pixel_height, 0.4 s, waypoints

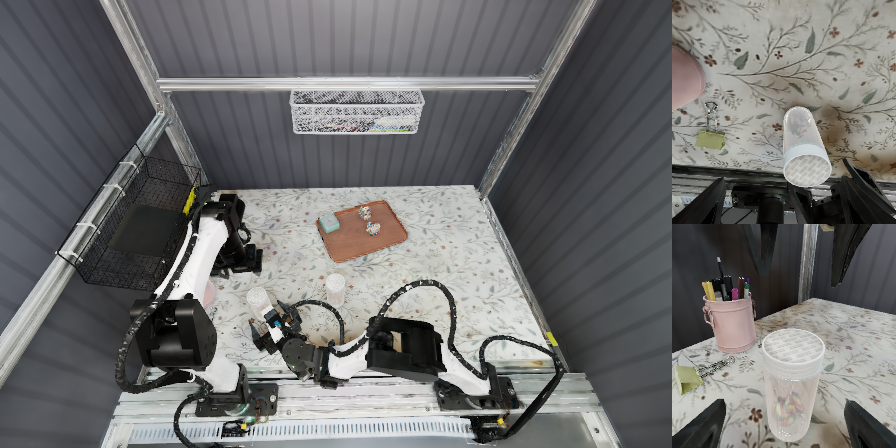R -194 779 309, -65 7 75, 75 -1 66, 84. L -255 698 390, -1 100 -1, 99 1 12, 78. Camera 876, 0 78 63, 100 0 0

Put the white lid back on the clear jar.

R266315095500501499501 L243273179501501499499
